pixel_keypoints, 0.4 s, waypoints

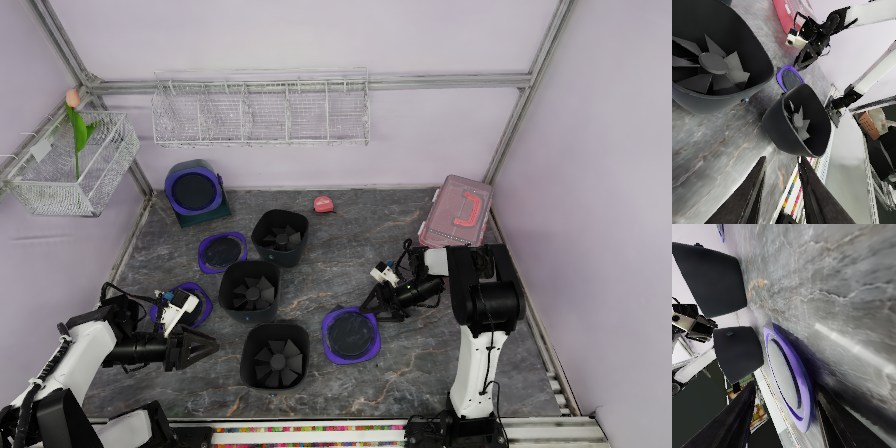R 83 224 886, -84 48 27, 52 51 69, 53. L -266 255 744, 85 14 50, 50 3 -86, 30. Camera 855, -1 -64 -77

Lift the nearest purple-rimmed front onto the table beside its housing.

R579594493529617495544632502 L312683500378684504373675496
